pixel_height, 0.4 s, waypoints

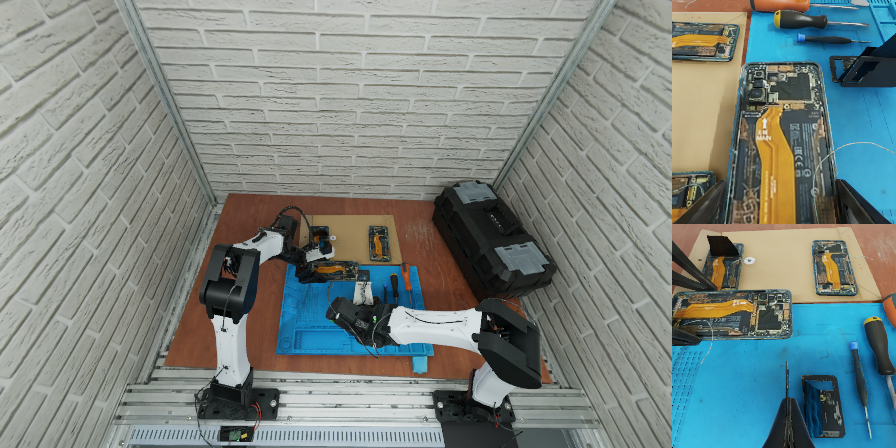R 86 795 380, 1 63 78, 100 -2 0, 1. L -27 831 497, 75 66 -1, 0 -1 -100, 78. Camera 894, 1 77 64, 100 -2 0

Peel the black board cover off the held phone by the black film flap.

R353303073500499510499 L323270062499500500459
